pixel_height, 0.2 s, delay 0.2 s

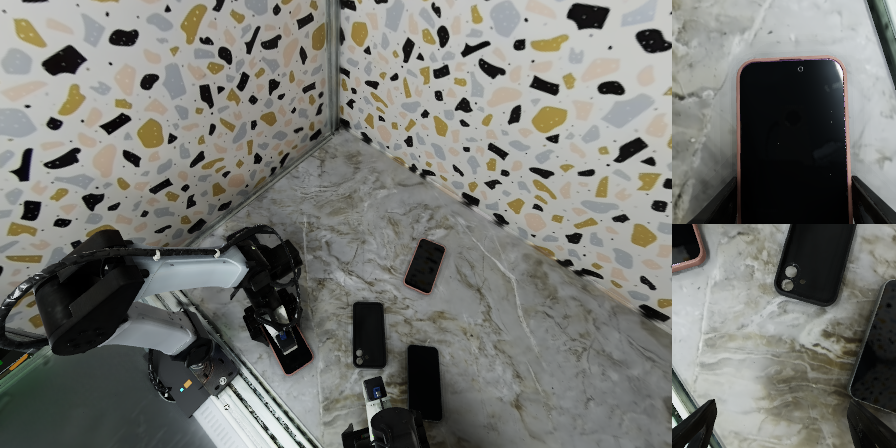R 77 689 -20, -11 89 44, 97 0 24, 92. L -126 752 159, 23 88 -42, -85 -3 -53, 74. Camera 769, 0 86 51, 100 0 0

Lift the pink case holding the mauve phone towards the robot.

R377423080500500500501 L282332017499501499519
